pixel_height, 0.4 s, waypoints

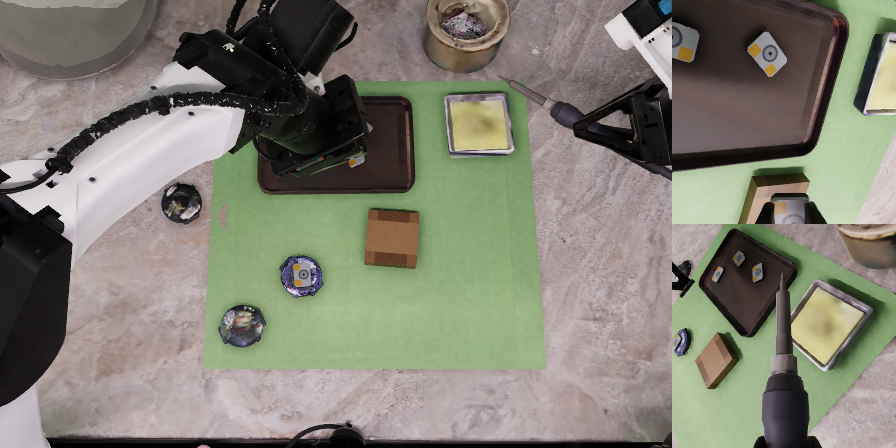R 246 735 349, -76 62 17, 58 55 60, 18. L 9 771 341, 45 89 12, 86 -46 22, 17. Camera 859, -1 95 32, 100 1 0

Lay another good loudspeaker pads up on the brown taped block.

R589126124500500500482 L365134122506506484493
